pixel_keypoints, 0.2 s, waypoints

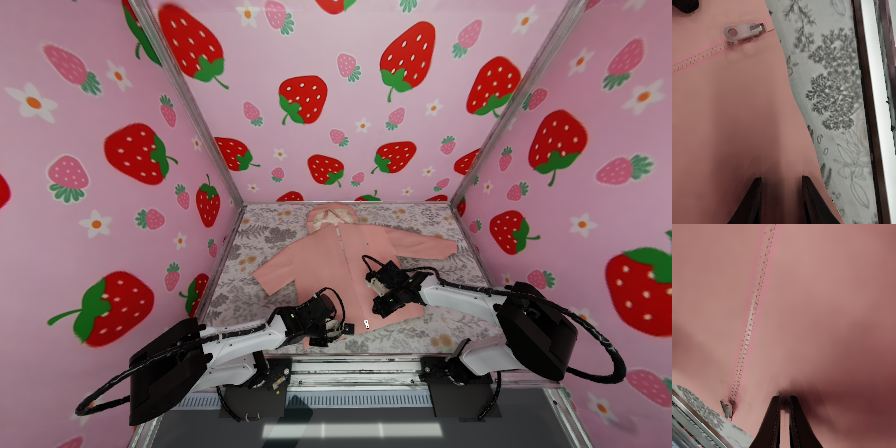R 146 311 739, -38 62 69, 79 -17 59, 9. L -10 365 701, 49 47 73, -7 86 -50, 30. Camera 799, 0 -64 -77

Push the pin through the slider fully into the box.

R560610499539630503543627494 L477654501497668505497649498
